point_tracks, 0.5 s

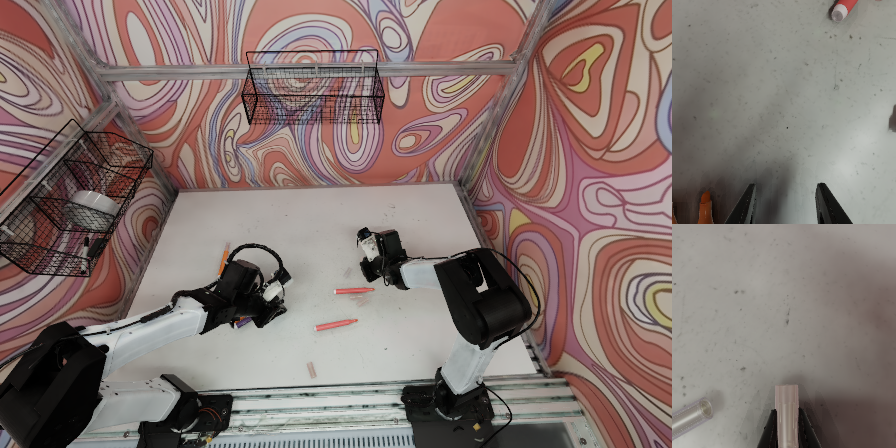R 96 122 900, -34 4 94, 85 -41 32, 14. L -159 223 785, 47 25 85, 63 58 -52, 35. Camera 792, -1 -63 -78
0: (385.1, 266.2, 0.787)
1: (361.8, 264.9, 0.895)
2: (370.4, 260.1, 0.905)
10: (246.5, 304.4, 0.684)
11: (283.9, 312.1, 0.771)
12: (273.5, 297.6, 0.800)

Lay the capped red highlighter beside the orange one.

0: (385.1, 266.3, 0.787)
1: (363.6, 264.0, 0.897)
2: (368.7, 261.1, 0.903)
10: (271.4, 307.9, 0.667)
11: (309.9, 321.7, 0.737)
12: (303.7, 302.5, 0.771)
